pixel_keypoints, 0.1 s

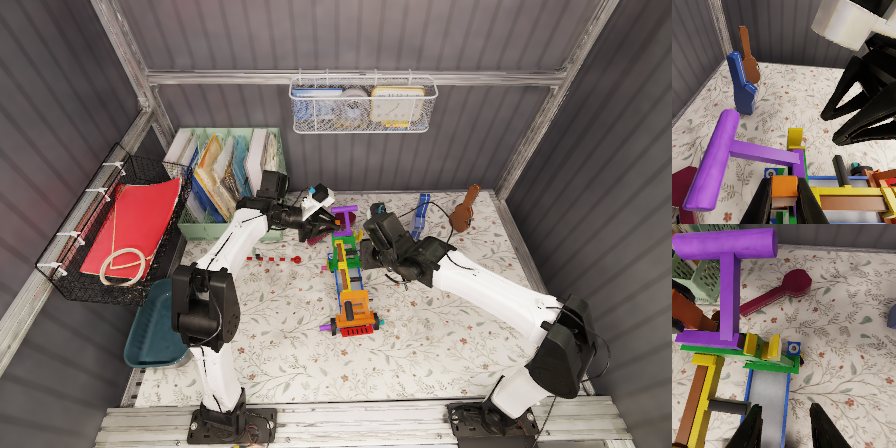R 88 62 823, -25 -6 97, 96 -10 24, 32. L -5 1 834, 92 15 36, 12 76 -63, 15. Camera 894, 0 -63 -78

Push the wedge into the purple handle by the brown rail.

R553547500523538499544534501 L455491508499506514498496502
